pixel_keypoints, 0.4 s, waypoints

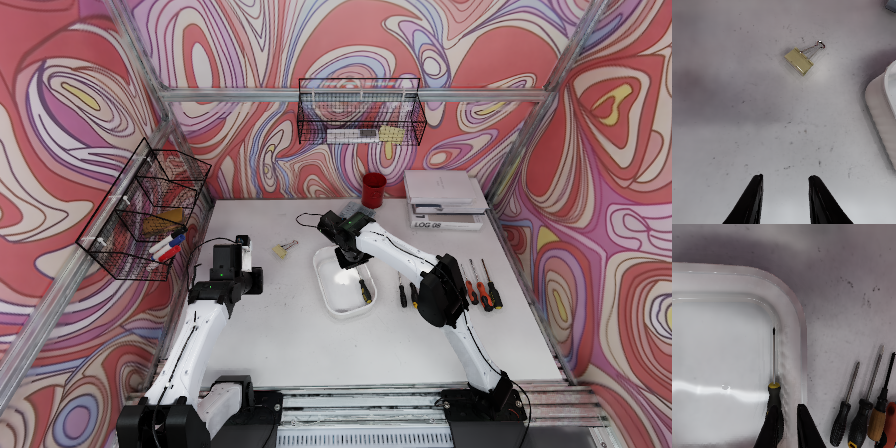R 68 113 938, 18 36 92, 93 -36 -4, 13. L -232 145 834, 1 1 100, 100 -1 -1, 31. Camera 898, 0 -64 -77

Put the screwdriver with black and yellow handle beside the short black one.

R516541506518558505525554505 L403590500425578500410578500
